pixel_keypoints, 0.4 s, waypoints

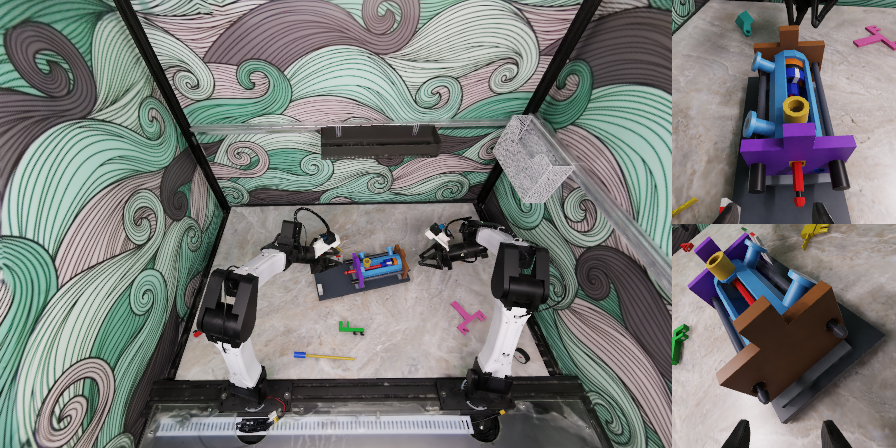R 300 123 941, -86 27 42, 31 -37 87, 40. L 4 113 904, 88 14 44, 19 76 -62, 43. Camera 905, -2 -64 -77

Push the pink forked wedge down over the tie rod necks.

R634550421601582455607568457 L476479487514492433514472427
